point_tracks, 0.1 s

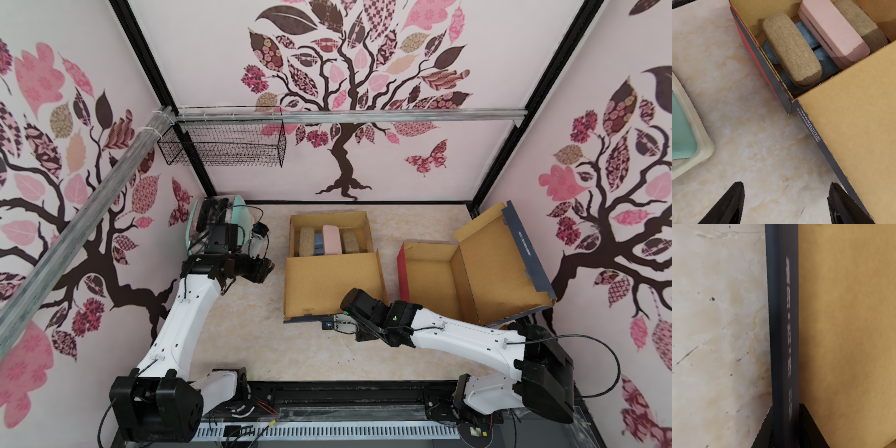R 55 264 783, -28 19 94, -5 -98 18, 14. L -215 114 795, 29 9 95, 88 35 -31, 54. Camera 887, 0 -64 -77
0: (372.2, 321.6, 0.670)
1: (355.6, 321.7, 0.780)
2: (354.9, 309.4, 0.786)
10: (236.2, 265.1, 0.681)
11: (272.8, 268.0, 0.784)
12: (252.5, 258.0, 0.807)

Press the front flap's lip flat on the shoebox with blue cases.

0: (371.3, 308.1, 0.669)
1: (355.4, 315.5, 0.773)
2: (354.3, 303.8, 0.783)
10: (236.2, 265.1, 0.681)
11: (272.9, 268.1, 0.784)
12: (252.4, 258.0, 0.807)
